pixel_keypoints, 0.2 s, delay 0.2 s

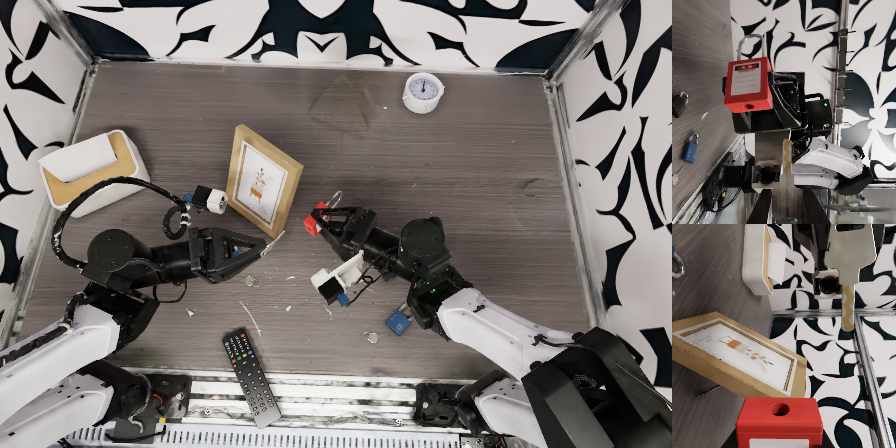R -26 -5 645, -88 -39 27, -7 -45 -89, 38. L -119 37 593, 98 -17 9, 3 -33 -94, 20. Camera 777, 1 -34 -94

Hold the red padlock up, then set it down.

R545532472478483423478476472 L350549502427524510430532491
